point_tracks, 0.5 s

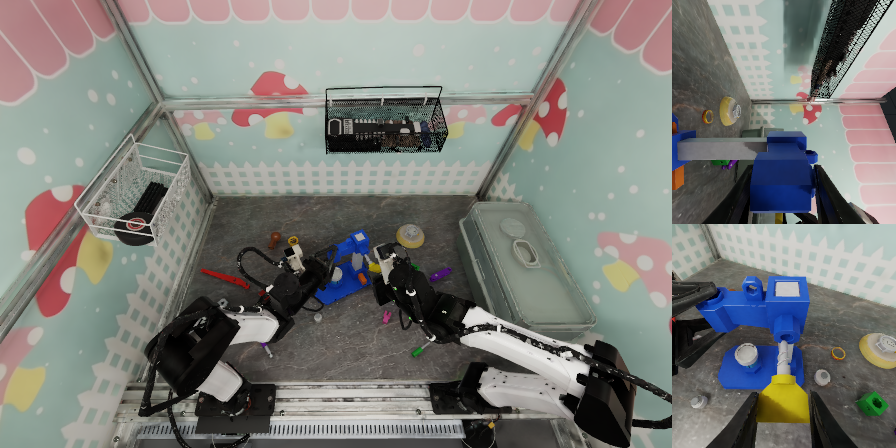R 111 128 778, -38 -30 87, 90 -36 26, 37. L -8 86 813, 60 -64 47, -2 -60 -80, 43. Camera 883, 0 -63 -78
0: (403.2, 294.3, 0.673)
1: (368.0, 275.6, 0.770)
2: (386.3, 267.1, 0.785)
10: (305.3, 286.3, 0.757)
11: (332.7, 248.7, 0.788)
12: (333.4, 260.1, 0.838)

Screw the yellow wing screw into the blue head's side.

0: (401.1, 289.2, 0.675)
1: (368.2, 269.5, 0.772)
2: (382.4, 263.0, 0.784)
10: (305.4, 286.3, 0.757)
11: (333.1, 250.4, 0.794)
12: (333.6, 259.0, 0.832)
